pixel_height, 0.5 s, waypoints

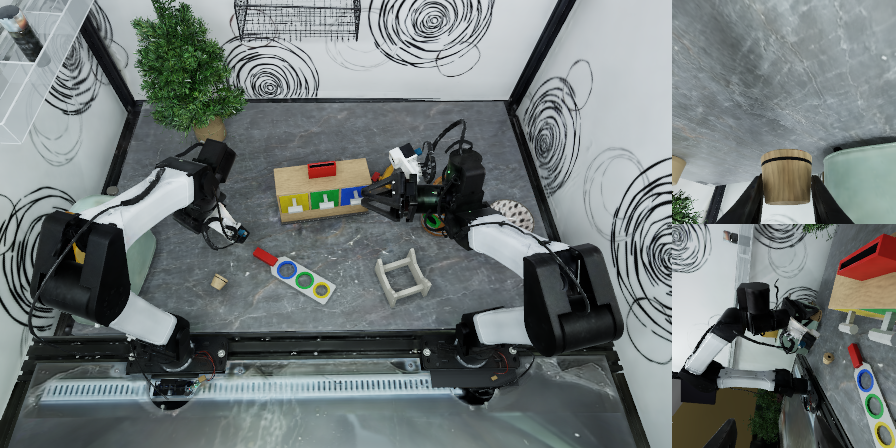R 72 658 451, -99 8 6, 9 98 20, 54. L -300 789 480, -40 88 26, -45 6 -89, 33. Camera 881, 1 86 51, 100 -1 0

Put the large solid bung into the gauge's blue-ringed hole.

R367196225500501500501 L245171217535485434490
